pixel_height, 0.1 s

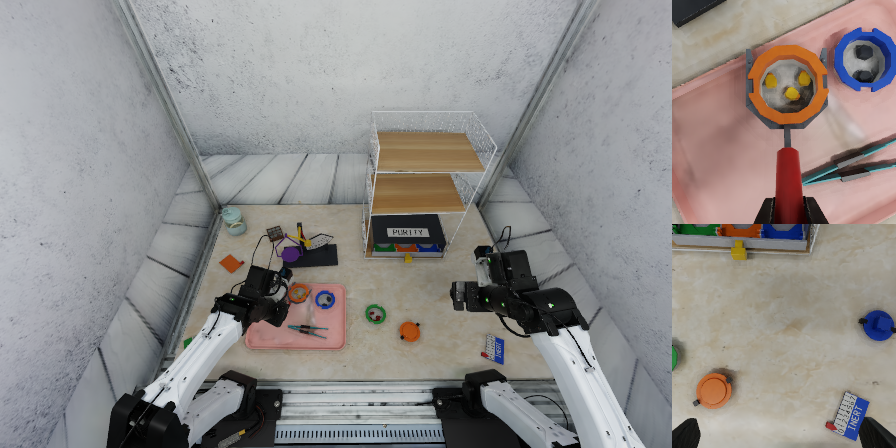R 341 653 338, 0 84 55, 100 0 0, 93. L -165 786 362, 22 88 42, 89 -1 -45, 14. Camera 890, 0 75 66, 100 0 0

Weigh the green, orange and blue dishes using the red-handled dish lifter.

R472293238500500500500 L277301130500491500486
